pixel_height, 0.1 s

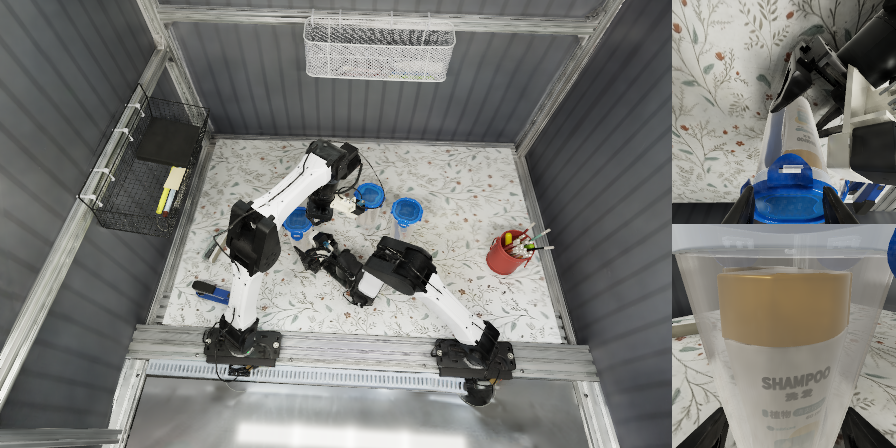R -101 962 501, -72 3 70, 70 0 72, 70. L -62 832 515, -21 98 2, -7 1 -100, 45. Camera 1001, -1 86 50, 100 1 0

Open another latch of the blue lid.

R306241039500500500459 L316219150498500500501
